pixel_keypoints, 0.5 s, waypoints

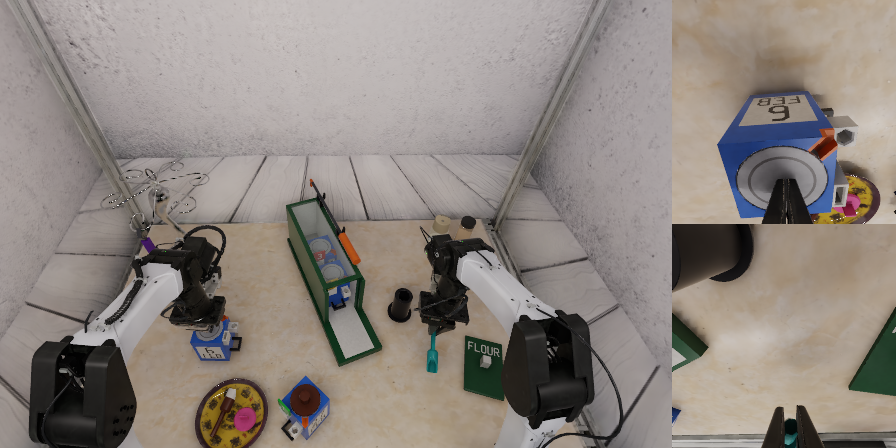R 226 244 827, -8 77 63, 98 16 -7, 9. L -289 235 814, 0 66 75, 100 5 -4, 0. Camera 863, 2 -69 -72

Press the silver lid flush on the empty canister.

R604626585588681554597685554 L362623532381662528372661528
